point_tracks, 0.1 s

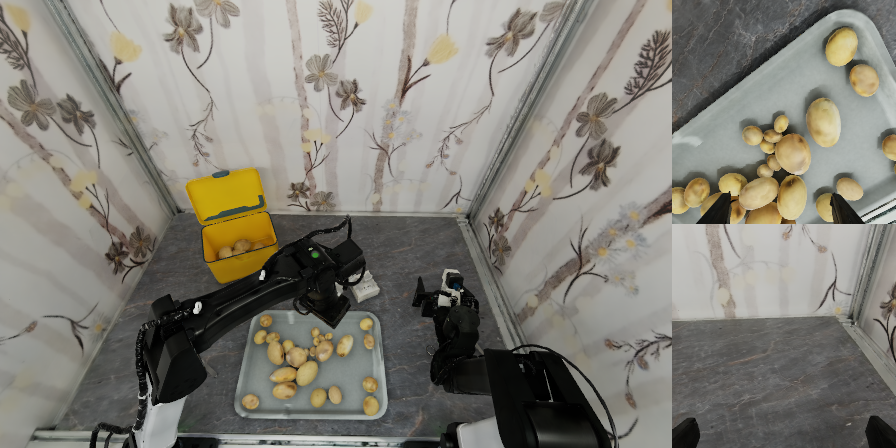R 277 161 771, 11 -62 78, 99 8 -8, 95. L -20 219 694, 9 63 77, 80 42 -43, 57. Camera 803, 1 -68 -73
0: (447.0, 323.0, 0.677)
1: (416.9, 281.6, 0.775)
2: (460.3, 285.6, 0.766)
10: (321.6, 292.1, 0.601)
11: (340.5, 323.3, 0.677)
12: (315.5, 305.7, 0.710)

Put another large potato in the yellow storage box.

0: (447.1, 323.0, 0.677)
1: (416.9, 281.5, 0.775)
2: (460.3, 285.6, 0.766)
10: (326.6, 298.3, 0.592)
11: (343.2, 331.4, 0.665)
12: (318.7, 311.2, 0.701)
